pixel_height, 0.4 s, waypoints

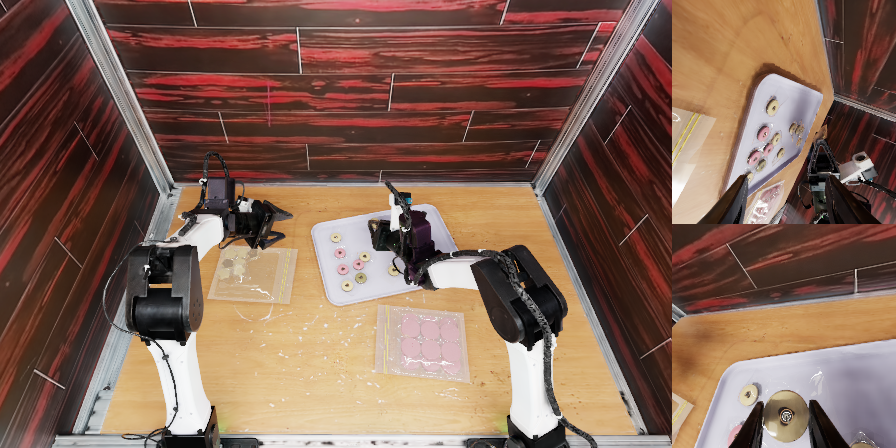R 105 803 642, -43 38 82, 88 38 28, 29. L -130 775 616, 72 56 40, 39 -82 43, 53. Camera 899, 0 78 63, 100 0 0

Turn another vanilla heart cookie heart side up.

R411255037472490445497 L260230135562501565501
